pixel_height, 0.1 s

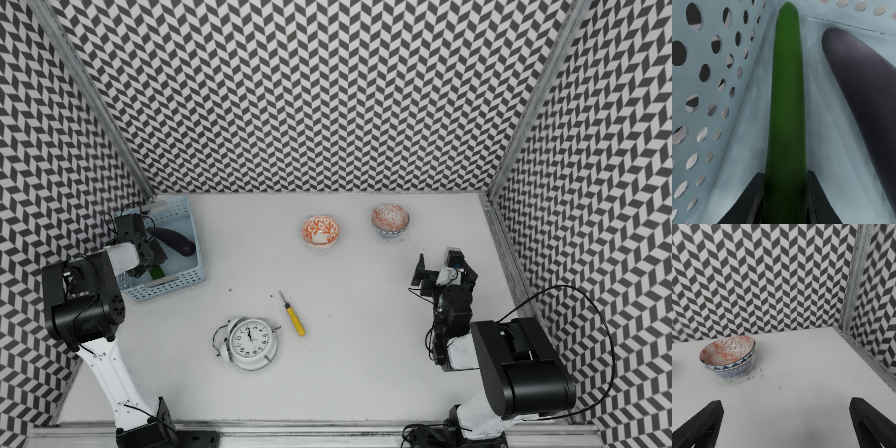R 258 753 492, 13 11 99, 99 2 -14, 95. L -547 873 578, -34 82 46, 80 0 60, 26. Camera 895, 0 78 63, 100 1 0

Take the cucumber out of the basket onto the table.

R442261142 L142255077493498498474
